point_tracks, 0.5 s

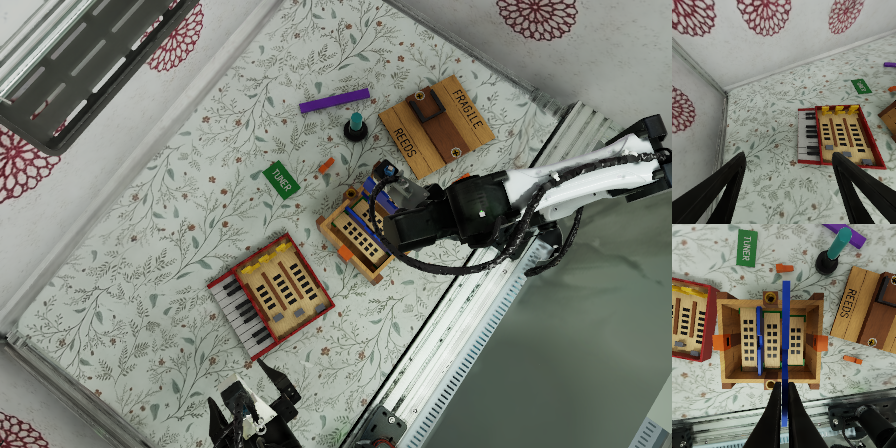R 128 -16 819, -24 -6 97, 72 -69 13, 6. L -155 259 721, -59 -52 62, 78 -56 28, 88. Camera 985, 0 -19 -98
0: (436.2, 218.5, 0.703)
1: (401.4, 219.9, 0.817)
2: (411.2, 210.3, 0.821)
10: (277.4, 447.4, 0.647)
11: (267.0, 363.8, 0.736)
12: (210.1, 408.5, 0.706)

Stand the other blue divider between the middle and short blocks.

0: (436.2, 218.5, 0.703)
1: (402.5, 218.9, 0.818)
2: (410.2, 211.3, 0.820)
10: (267.4, 460.1, 0.633)
11: (256.5, 375.4, 0.726)
12: (205.2, 427.4, 0.706)
